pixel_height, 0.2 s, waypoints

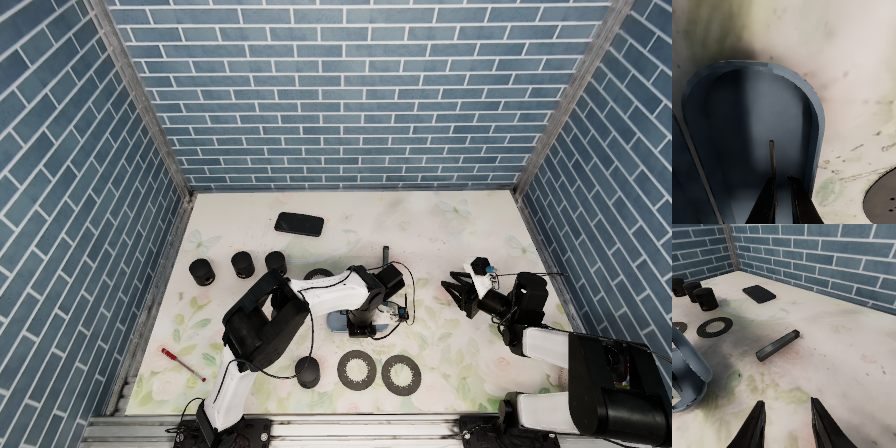R 283 767 450, -67 27 69, 72 1 69, 34. L 55 872 379, -2 99 11, 5 11 -99, 13. Camera 889, 0 77 64, 100 0 0

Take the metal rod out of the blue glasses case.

R451281122500500500499 L353321025503499501501
